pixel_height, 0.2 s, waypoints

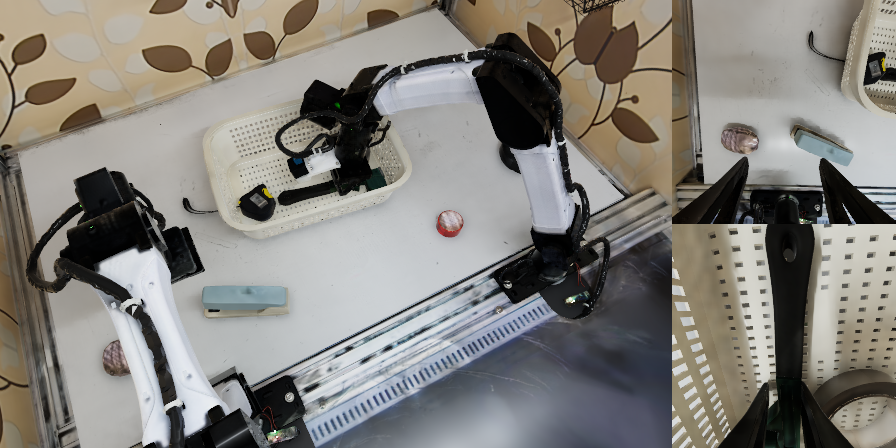R 7 789 559, -16 99 -5, -28 0 96, 29. L -259 640 298, -16 94 30, 89 1 45, 70. Camera 811, 0 86 51, 100 0 0

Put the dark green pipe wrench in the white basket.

R341183023500499501515 L167271168495515502499
